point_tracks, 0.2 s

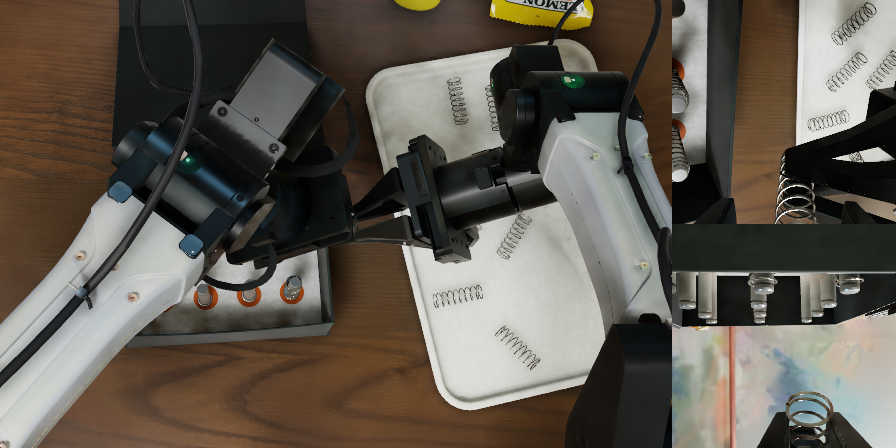R 13 4 756, -90 27 34, 20 95 -23, 14. L -9 -1 729, 38 13 91, 90 -27 -34, 39. Camera 872, 11 -24 -96
0: (483.6, 188.2, 0.714)
1: (347.5, 209.6, 0.760)
2: (355.5, 246.7, 0.752)
10: (259.4, 200.4, 0.619)
11: (358.0, 213.5, 0.719)
12: (294.5, 232.7, 0.739)

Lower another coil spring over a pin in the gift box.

0: (484.4, 187.0, 0.714)
1: (349.8, 216.0, 0.758)
2: (354.6, 237.9, 0.753)
10: (259.4, 200.7, 0.619)
11: (358.6, 213.8, 0.719)
12: (294.0, 233.3, 0.739)
